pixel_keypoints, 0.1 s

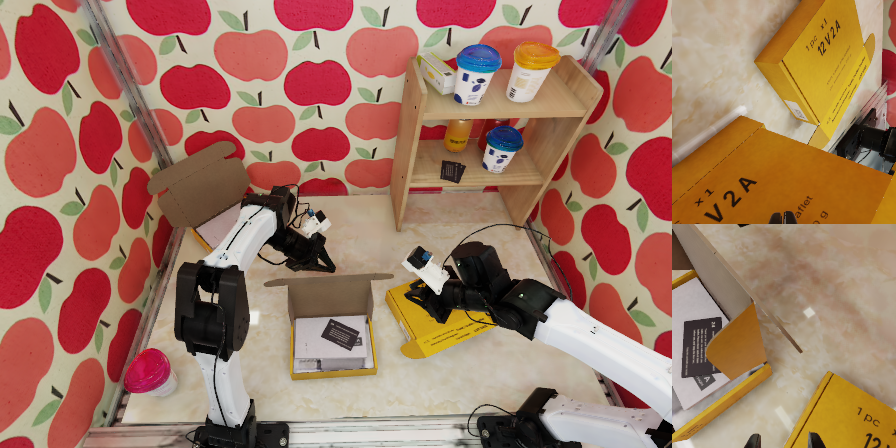R 166 147 768, -61 10 79, 57 -63 52, 23. L -14 103 837, 73 52 44, 64 -31 -70, 0. Camera 888, -1 -64 -77

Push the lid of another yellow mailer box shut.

R631583505579577515593557512 L469527472508568482501571480
